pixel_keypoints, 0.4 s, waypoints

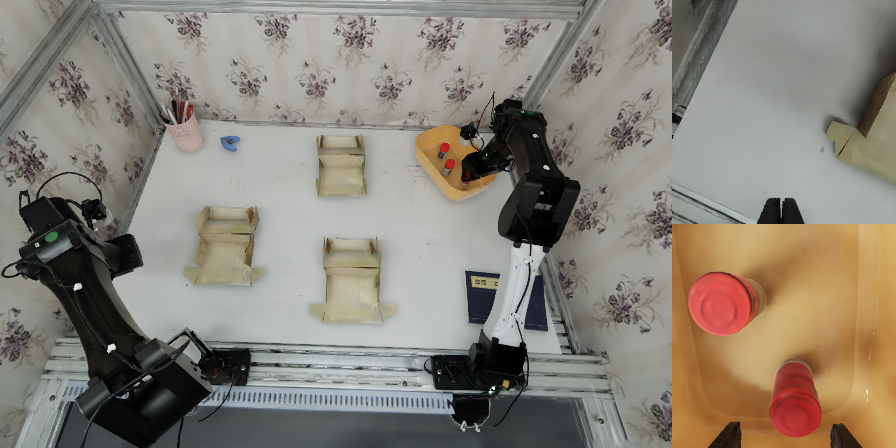R 384 -136 987, -11 34 94, 92 -32 22, 45. L -426 77 713, -17 15 97, 91 -34 22, 0. Camera 832, 1 -51 -86

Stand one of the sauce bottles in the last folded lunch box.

R653400525623434525640425522 L264551500297553500287559500
